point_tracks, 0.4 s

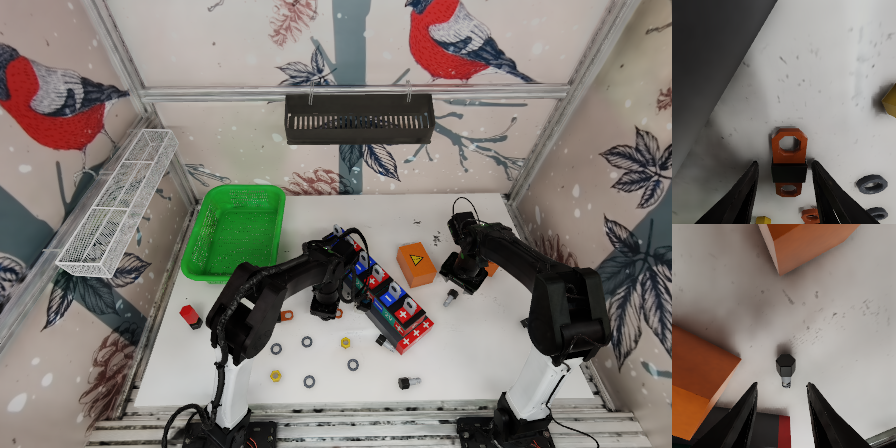R 335 168 931, 6 57 82, 75 52 -42, 46. L -23 237 936, 0 63 78, -21 76 -61, 51. Camera 887, 0 -64 -77
0: (468.2, 264.1, 0.833)
1: (446.3, 277.7, 0.945)
2: (467.7, 291.8, 0.917)
10: (326.7, 288.4, 0.843)
11: (324.7, 320.9, 0.915)
12: (330.5, 297.6, 0.958)

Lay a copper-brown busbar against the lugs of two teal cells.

0: (468.2, 264.1, 0.833)
1: (446.4, 277.7, 0.945)
2: (467.6, 291.8, 0.917)
10: (326.0, 289.2, 0.846)
11: (323.9, 321.9, 0.917)
12: (329.5, 298.9, 0.961)
